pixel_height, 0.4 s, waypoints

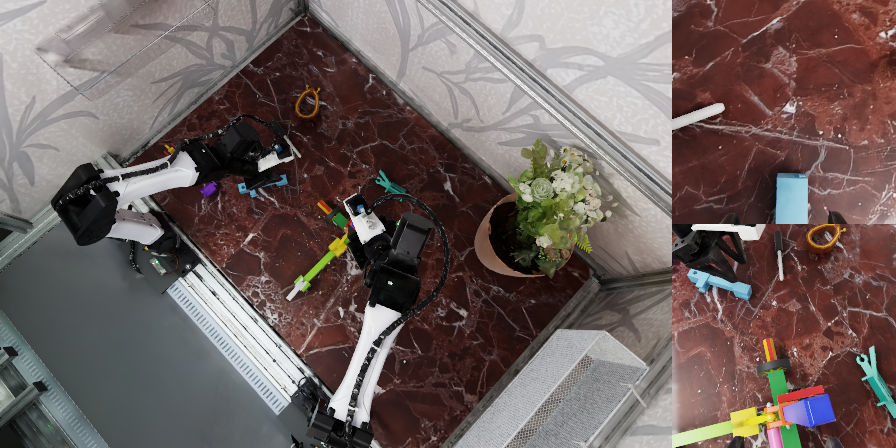R 49 898 195, -36 69 63, 86 -3 52, 36. L -157 1090 378, 57 81 15, 27 -2 -96, 40. Camera 1166, 0 98 21, 100 0 0

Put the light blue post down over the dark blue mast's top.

R359224268500500500501 L265175073485499548501
